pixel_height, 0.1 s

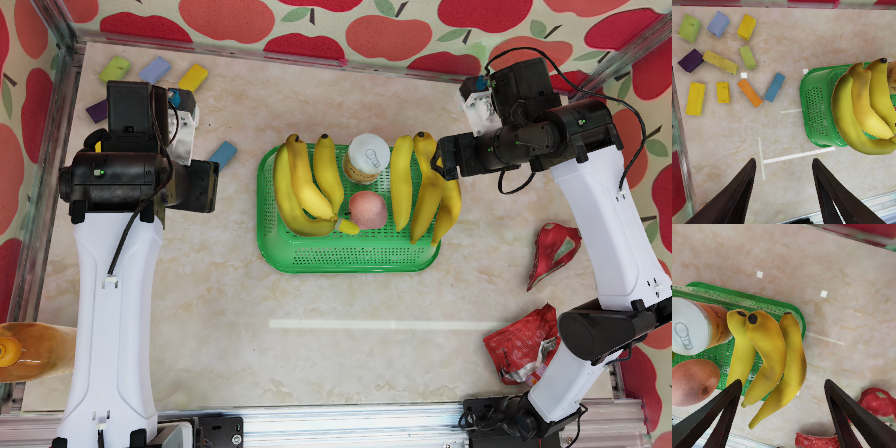R 333 649 306, -12 96 24, 96 5 27, 83. L -93 626 228, 17 91 37, 98 -13 -12, 57. Camera 849, 18 95 27, 98 -19 0

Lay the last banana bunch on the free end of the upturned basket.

R497178216500500500501 L191181223500500500499
